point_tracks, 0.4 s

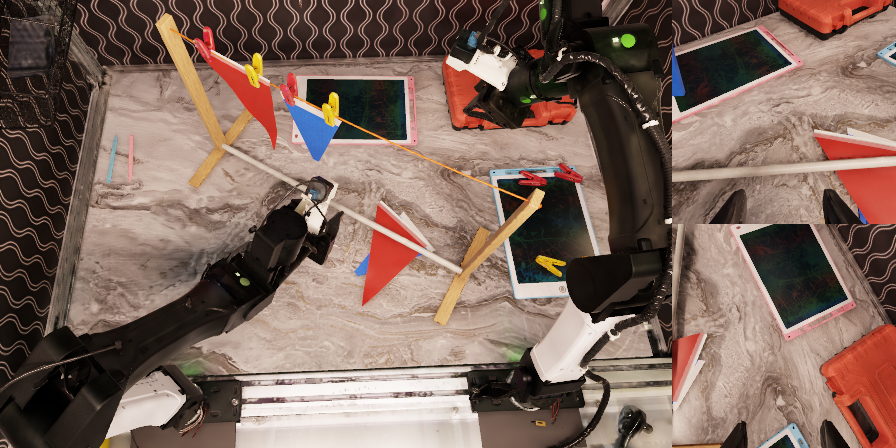R 225 -198 712, -39 -4 92, 47 -87 16, 42. L -15 -23 791, 48 -52 71, 84 51 -20, 46. Camera 866, -1 -37 -93
0: (537.9, 81.2, 0.602)
1: (469.0, 116.2, 0.707)
2: (485.3, 84.1, 0.717)
10: (290.0, 248.6, 0.705)
11: (343.2, 220.5, 0.784)
12: (311.9, 201.7, 0.797)

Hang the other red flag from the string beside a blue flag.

0: (546.1, 93.0, 0.644)
1: (491.6, 136.9, 0.754)
2: (504.2, 106.4, 0.767)
10: (302.0, 252.2, 0.683)
11: (351.2, 232.2, 0.776)
12: (319.1, 213.8, 0.789)
